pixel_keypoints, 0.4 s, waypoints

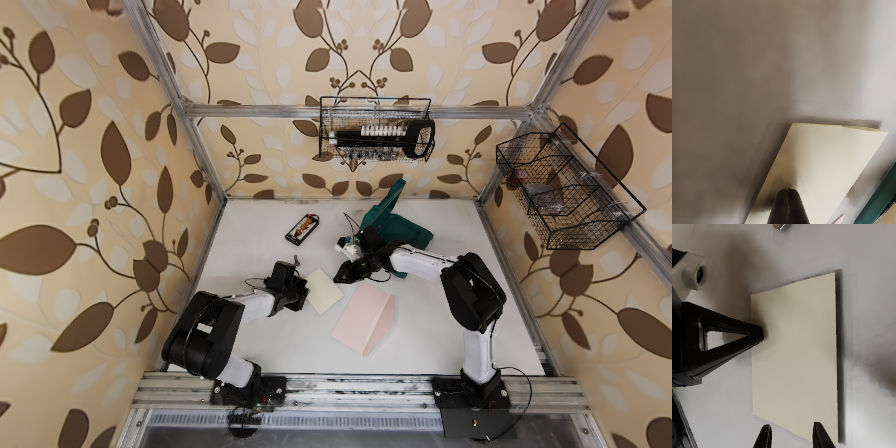R 11 182 913, -70 47 53, 61 1 79, 23. L -101 227 947, 39 14 91, 28 -96 3, 0. Camera 893, 0 -63 -77

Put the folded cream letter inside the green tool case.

R531562505498587496508584506 L452605502471597501469605501
